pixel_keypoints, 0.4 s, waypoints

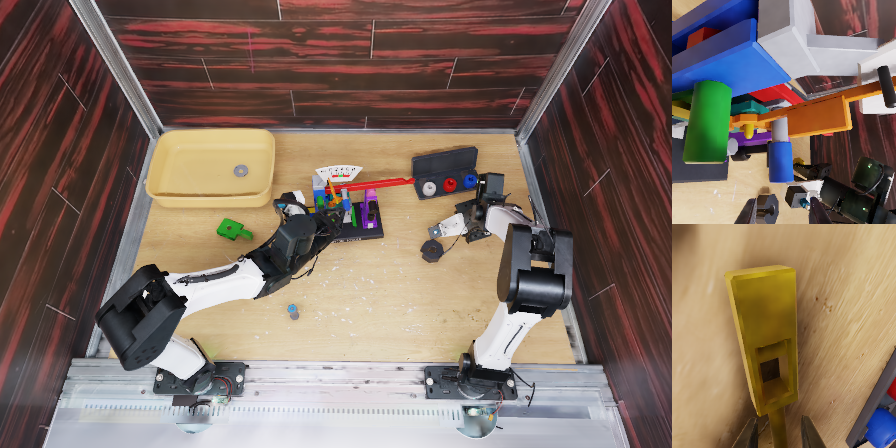R 346 -6 1100, 0 5 100, -29 -96 5, 24. L 4 -20 931, 54 -52 66, 45 -48 -75, 29. Camera 981, -1 -49 -87

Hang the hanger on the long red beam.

R641493500628505501624487500 L471530500508478497496496503
